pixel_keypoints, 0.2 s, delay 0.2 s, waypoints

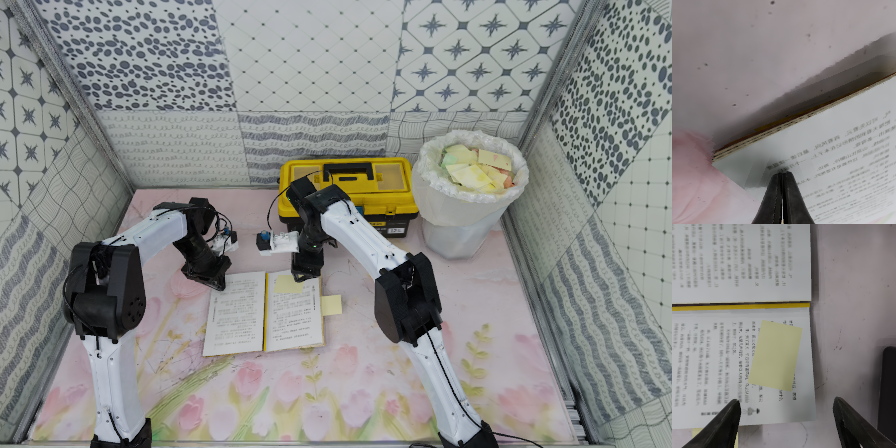R -89 97 941, -34 58 74, -6 -79 61, 69. L -288 154 980, 20 70 68, 91 12 -39, 0. Camera 884, 0 -63 -78

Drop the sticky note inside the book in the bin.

R477525504464594498464544505 L367550512391598510385596510
